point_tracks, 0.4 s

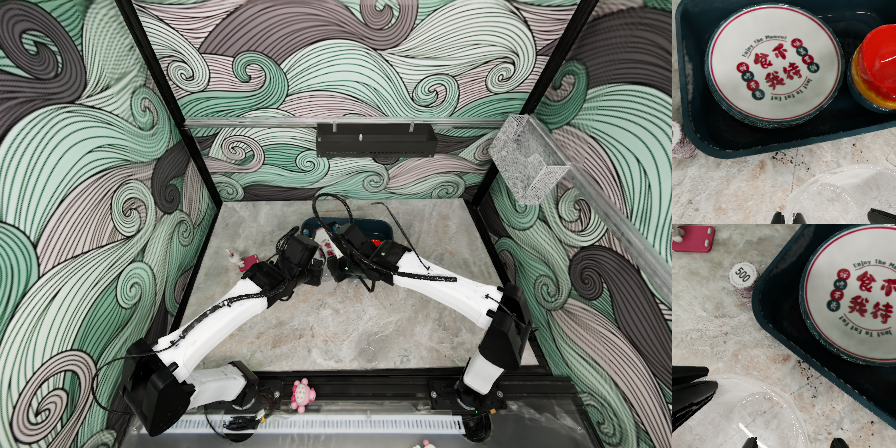R -3 115 790, -43 14 89, 82 -36 45, 35. L -66 120 790, 25 -1 97, 96 15 -24, 7. Camera 884, 0 -65 -76
0: (355.1, 263.2, 0.683)
1: (327.0, 267.7, 0.778)
2: (342.6, 259.6, 0.802)
10: (297.4, 273.3, 0.674)
11: (317.6, 266.3, 0.787)
12: (309.0, 264.6, 0.794)

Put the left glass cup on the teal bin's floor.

0: (355.5, 262.9, 0.685)
1: (327.4, 267.5, 0.780)
2: (343.0, 259.5, 0.805)
10: (297.4, 273.4, 0.674)
11: (316.5, 266.2, 0.788)
12: (310.0, 264.9, 0.793)
